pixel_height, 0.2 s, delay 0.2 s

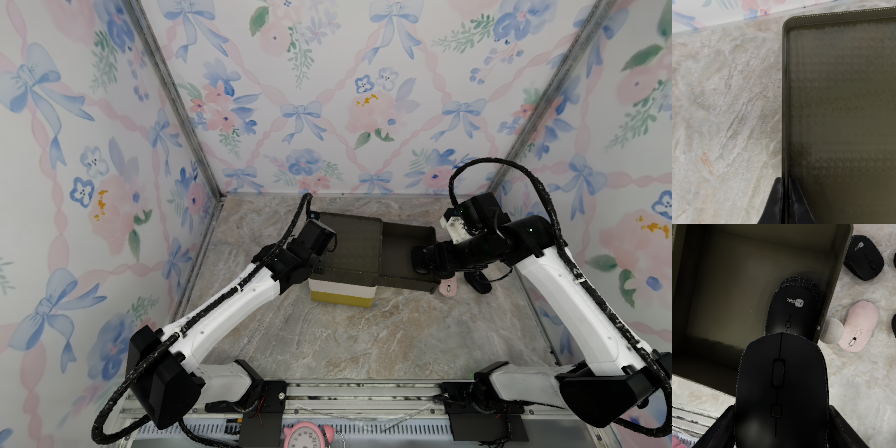R 278 598 370, -21 92 34, 98 16 14, 60. L -64 636 422, 2 73 69, 99 10 -13, 5. Camera 859, 1 77 64, 100 -1 0

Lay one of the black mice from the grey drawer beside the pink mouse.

R468293186498506500496 L309252223500500500495
